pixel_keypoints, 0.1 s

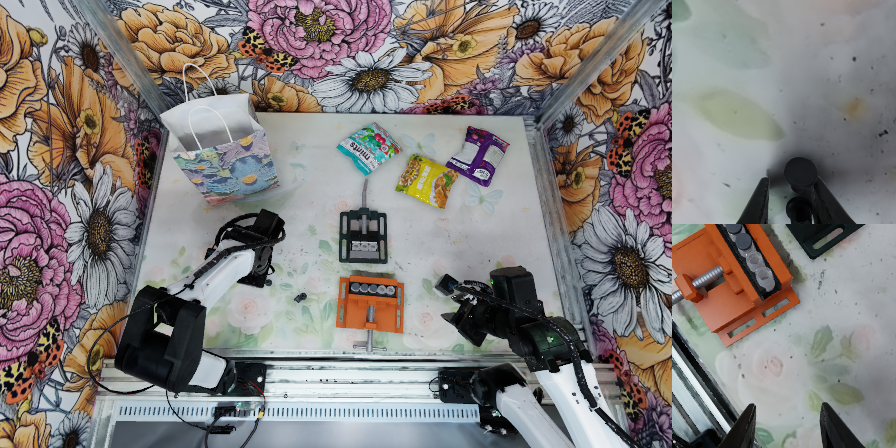R 252 184 765, -38 5 92, 60 -75 29, 42. L -209 121 908, -21 30 93, 18 -92 34, 27. Camera 912, 1 -35 -94

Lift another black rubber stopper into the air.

R659643500607645499623607501 L421552505423552505418583502
